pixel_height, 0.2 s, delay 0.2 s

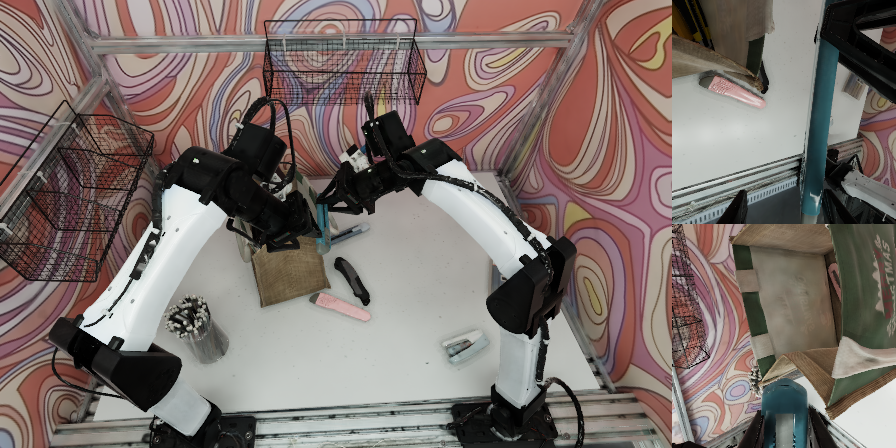R -22 528 478, -79 60 9, 61 80 1, 27. L -55 511 377, 50 85 18, 84 -52 14, 47. Camera 827, 0 78 62, 100 0 0

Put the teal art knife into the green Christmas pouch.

R326204300500500499489 L308231343514497494501
